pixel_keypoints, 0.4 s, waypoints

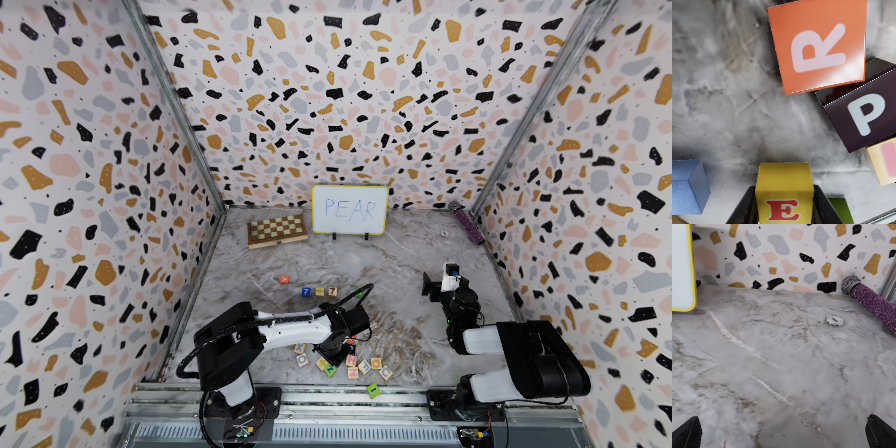R 351 173 897, 3 -56 83, 100 -3 -6, 94. L -16 392 799, -2 66 75, 75 50 -42, 28. Camera 883, 2 -66 -75

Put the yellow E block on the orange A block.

R615619500586577500620576500 L495667460500695466490681462
